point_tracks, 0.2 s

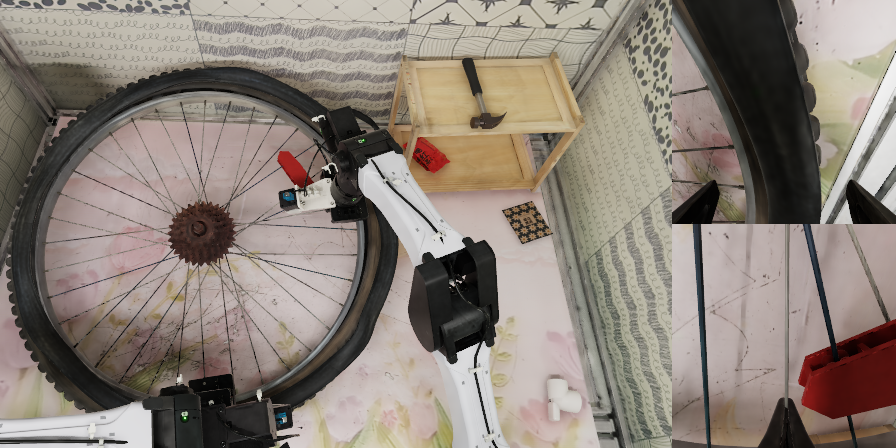R -1 -31 914, -20 29 93, -17 -95 26, 3. L -179 310 757, -2 26 96, 14 96 -26, 92. Camera 881, 4 -47 -88
0: (350.3, 184.5, 0.802)
1: (336.7, 213.4, 0.911)
2: (334.6, 202.1, 0.917)
10: (203.8, 433.1, 0.641)
11: (225.0, 459.9, 0.742)
12: (219.5, 384.0, 0.771)

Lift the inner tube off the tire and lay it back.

0: (350.3, 184.5, 0.802)
1: (336.6, 212.7, 0.911)
2: (334.8, 202.8, 0.916)
10: (205.1, 432.5, 0.642)
11: (225.5, 445.1, 0.748)
12: (221.3, 397.9, 0.767)
